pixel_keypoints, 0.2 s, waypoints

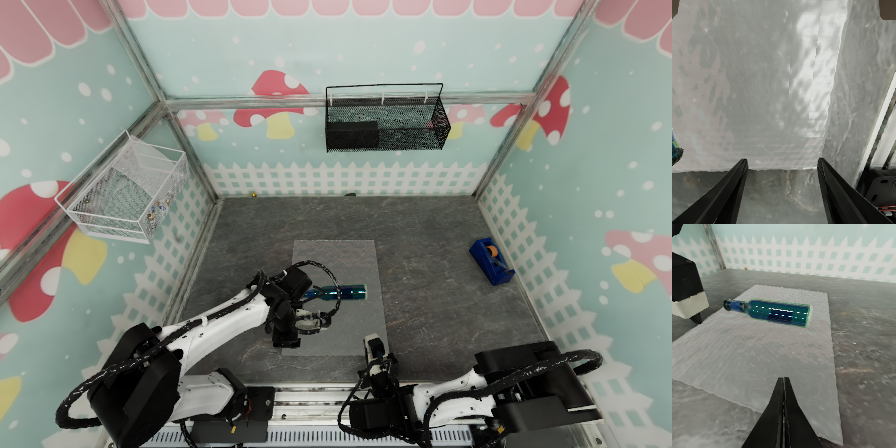R 84 330 694, -26 -48 84, 96 -23 16, 0. L -117 306 727, 13 64 76, 1 77 -64, 71. Camera 796, 0 -63 -77

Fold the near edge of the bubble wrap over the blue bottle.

R549747500527681501534678501 L448642516458692510462639517
